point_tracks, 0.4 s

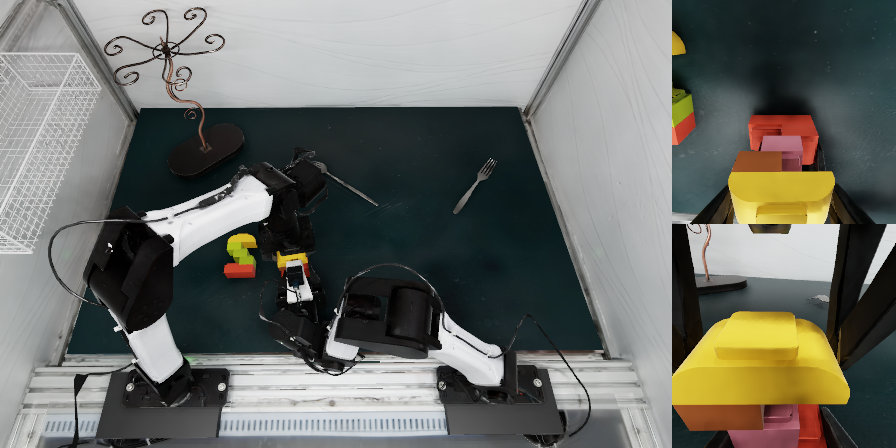R -84 103 893, -15 -78 61, 99 -15 5, 46. L -96 63 850, 3 51 86, 99 -16 6, 63. Camera 861, -1 -50 -87
0: (303.7, 319.3, 0.820)
1: (283.6, 272.1, 0.892)
2: (313.0, 267.4, 0.895)
10: (282.7, 225.2, 0.747)
11: (310.2, 250.4, 0.853)
12: (271.7, 256.7, 0.848)

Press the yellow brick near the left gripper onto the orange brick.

0: (303.6, 319.3, 0.820)
1: (284.6, 271.9, 0.892)
2: (311.8, 267.6, 0.895)
10: (282.1, 224.8, 0.747)
11: (313.3, 249.9, 0.852)
12: (268.0, 257.3, 0.847)
